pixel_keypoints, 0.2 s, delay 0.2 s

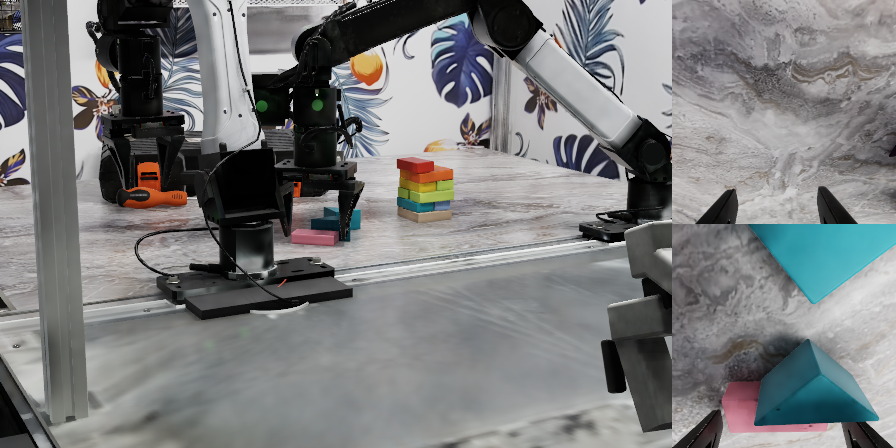R -27 6 1452, 0 97 22, 97 5 -24, 77. L -264 -64 1487, 1 97 23, 89 -11 44, 52. Camera 360, 0 -97 -23

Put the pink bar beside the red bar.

R478380501442507501514513500 L307302500338428501284435499
